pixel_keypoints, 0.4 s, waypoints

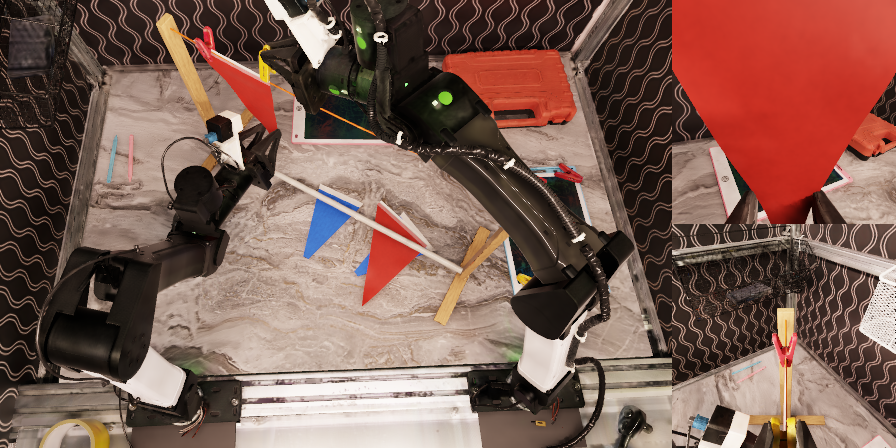R -83 -223 588, -84 -36 41, 50 -81 32, 14. L -120 -160 791, 51 -80 31, 83 37 -41, 34. Camera 866, -1 -37 -93

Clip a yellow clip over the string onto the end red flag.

R503286543426264545434249536 L393444498443371500422361498
